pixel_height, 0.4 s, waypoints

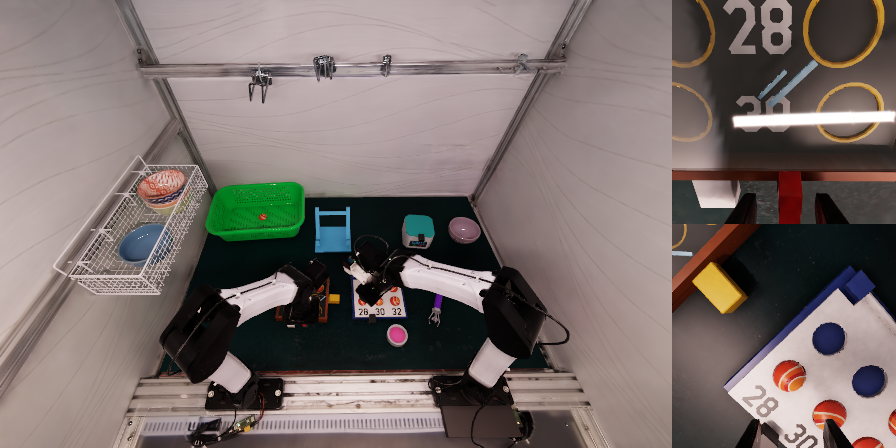R 90 785 383, -20 96 19, 68 0 73, 37. L -105 831 316, 0 100 0, 100 0 -3, 33. Camera 874, -1 76 65, 100 1 0

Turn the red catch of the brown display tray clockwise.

R367294088500500500499 L304321043500500500495
